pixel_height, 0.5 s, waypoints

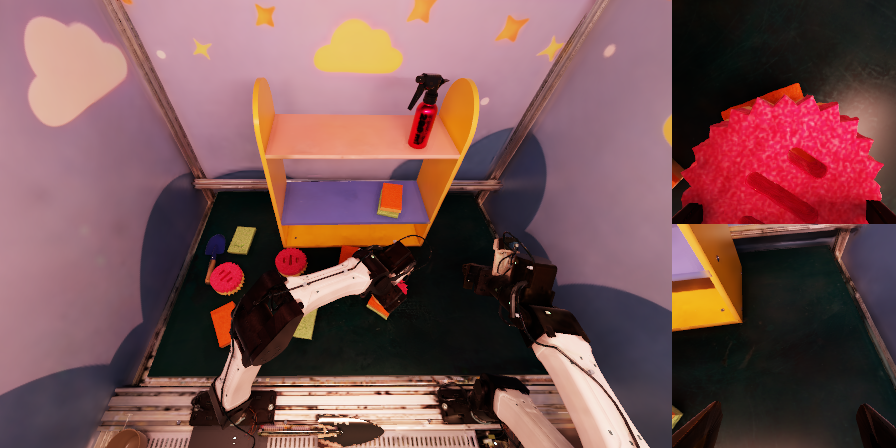R 406 623 345, 11 62 78, 99 0 -14, 96. L 153 725 331, 31 93 21, 57 0 -82, 84. Camera 799, 1 78 63, 100 -1 0

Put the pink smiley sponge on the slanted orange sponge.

R484271176500500500501 L386291072500500500459
